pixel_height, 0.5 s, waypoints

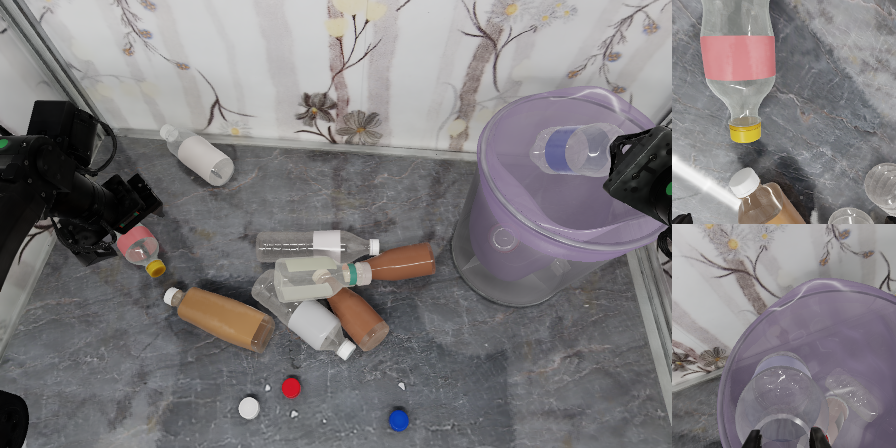R 296 347 277, 8 51 85, 90 34 -28, 23. L -319 589 320, 9 98 20, 74 -20 65, 86. Camera 751, -1 87 49, 100 1 0

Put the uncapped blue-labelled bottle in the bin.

R575201250432474462477 L119226122488497521501
